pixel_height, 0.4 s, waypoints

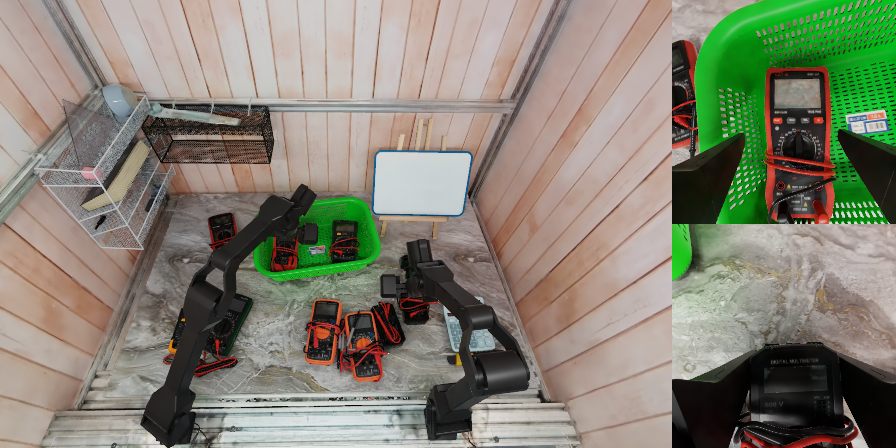R 214 863 454, 0 92 40, 100 0 -1, 60. L -159 808 597, -21 90 39, 98 20 5, 85. Camera 907, 0 78 63, 100 0 0

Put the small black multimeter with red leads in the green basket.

R411285067502500500460 L283235122502500494501
